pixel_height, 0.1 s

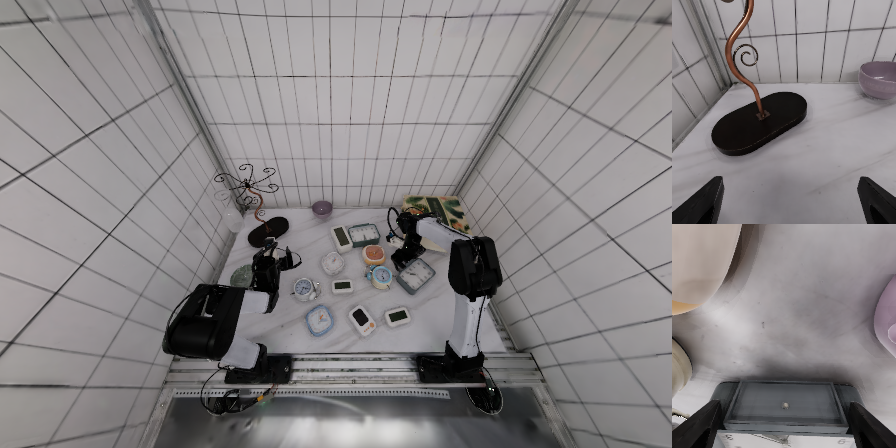R 302 756 425, 6 99 -10, 81 1 58, 92. L -250 685 442, -17 27 95, 99 7 16, 93. Camera 800, 0 76 65, 100 0 0

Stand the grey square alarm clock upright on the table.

R405264033501500499501 L275250115
